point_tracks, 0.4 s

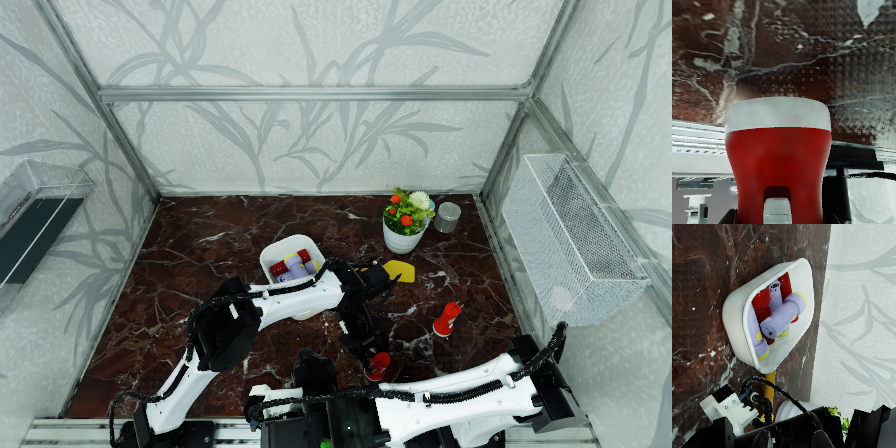R -54 247 632, -31 -30 90, -11 -93 -35, 19. L 92 315 782, 40 90 19, 84 -44 33, 38. Camera 880, -1 -64 -77
0: (324.5, 411.0, 0.524)
1: (307.6, 367.6, 0.639)
2: (304.7, 350.7, 0.625)
10: (356.0, 318.6, 0.759)
11: (386.6, 356.3, 0.791)
12: (366.2, 370.9, 0.772)

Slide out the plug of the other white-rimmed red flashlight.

0: (324.5, 411.0, 0.524)
1: (307.7, 367.7, 0.639)
2: (304.6, 350.6, 0.625)
10: (355.3, 323.1, 0.781)
11: (378.3, 365.3, 0.804)
12: (371.4, 370.2, 0.797)
